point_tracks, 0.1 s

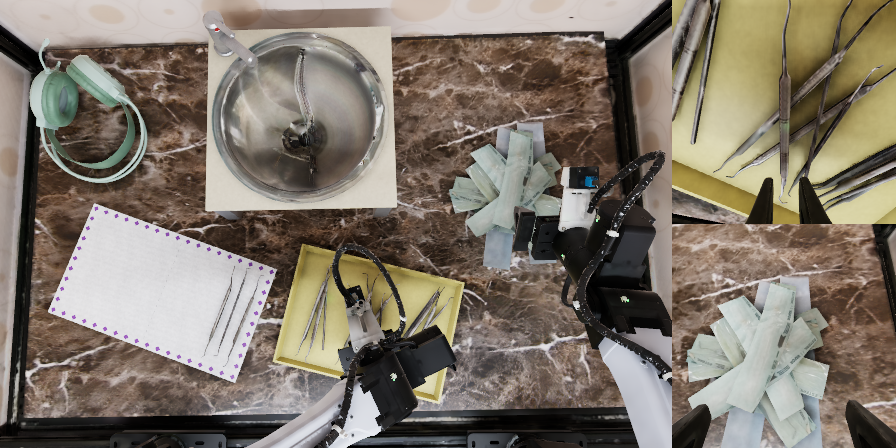R 345 -20 775, 0 -52 85, 100 -3 -2, 94. L 57 212 818, -2 4 100, 95 -30 3, 16. Camera 885, -2 -13 -99
0: (581.3, 254.3, 0.672)
1: (513.7, 212.7, 0.776)
2: (584.7, 210.9, 0.773)
10: (376.8, 366.2, 0.698)
11: (379.5, 344.9, 0.819)
12: (359.5, 351.4, 0.818)

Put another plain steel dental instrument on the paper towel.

0: (581.2, 254.4, 0.672)
1: (513.6, 212.8, 0.776)
2: (584.6, 211.0, 0.773)
10: (375.2, 365.3, 0.706)
11: (378.0, 344.5, 0.826)
12: (358.4, 350.8, 0.825)
